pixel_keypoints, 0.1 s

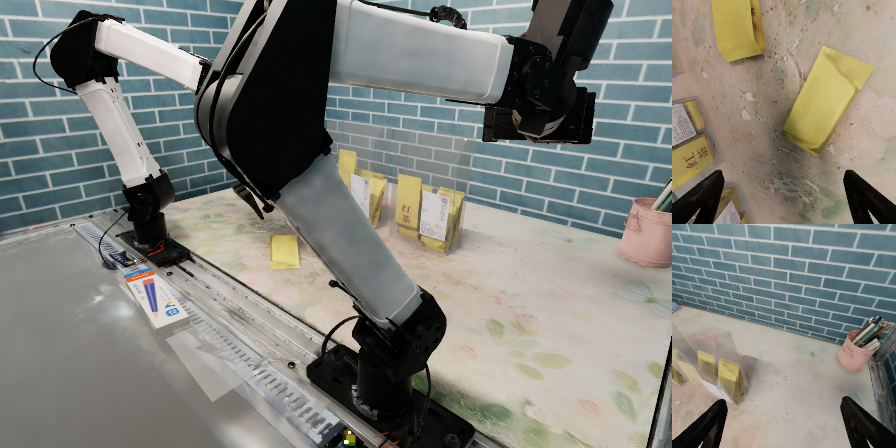R 287 -144 578, 40 -7 92, 91 11 -39, 86. L -115 -45 812, 35 82 45, -81 51 -30, 92. Camera 377, 0 -92 -39

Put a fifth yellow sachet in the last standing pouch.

R716334464657359471737362490 L424404484415501499470472481
